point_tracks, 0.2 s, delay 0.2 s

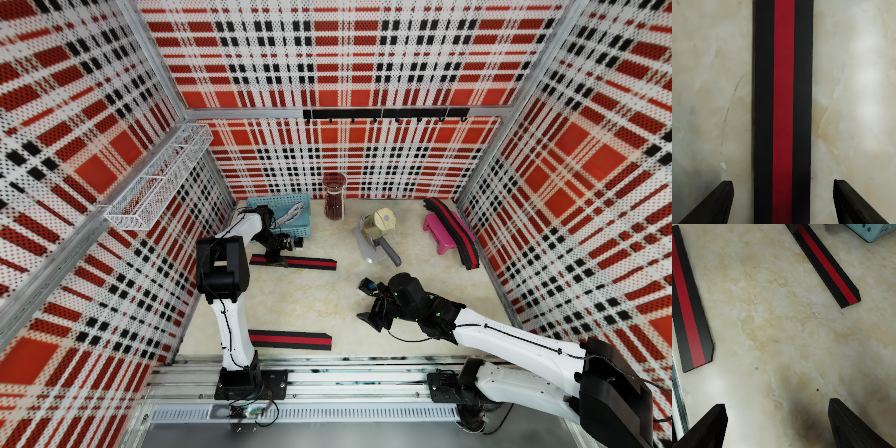R 91 250 681, -66 19 72, 44 -68 58, 72. L -192 131 873, 41 60 69, -7 77 -64, 69. Camera 798, 0 -64 -77
0: (399.2, 308.3, 0.594)
1: (359.8, 318.5, 0.655)
2: (370.6, 292.0, 0.708)
10: (269.1, 240.3, 0.791)
11: (285.3, 267.0, 0.844)
12: (290.0, 247.6, 0.901)

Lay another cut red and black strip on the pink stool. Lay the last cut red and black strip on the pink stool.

0: (385.3, 318.5, 0.596)
1: (347.7, 333.8, 0.644)
2: (354.8, 303.7, 0.701)
10: (269.6, 240.6, 0.790)
11: (286.0, 267.5, 0.842)
12: (290.6, 248.0, 0.900)
